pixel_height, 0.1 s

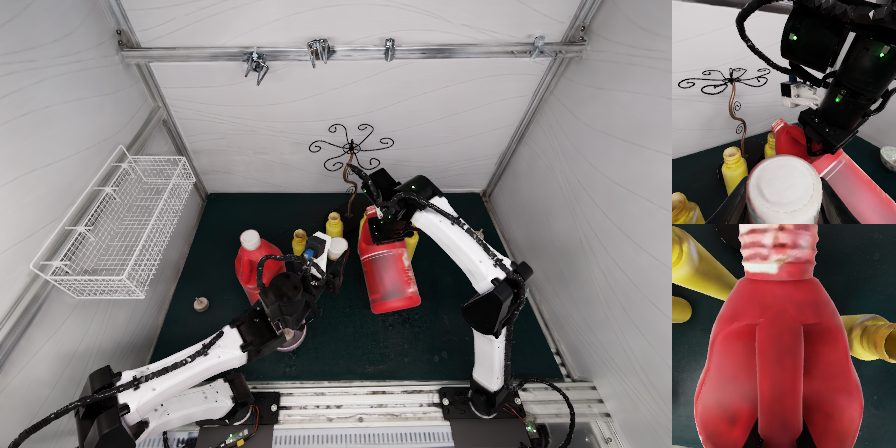R 127 640 488, -4 95 31, 98 -2 19, 14. L -2 551 390, 51 -1 86, 86 0 -51, 47. Camera 880, 0 76 64, 100 0 0

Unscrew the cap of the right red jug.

R384238243502500501486 L336249330500500500496
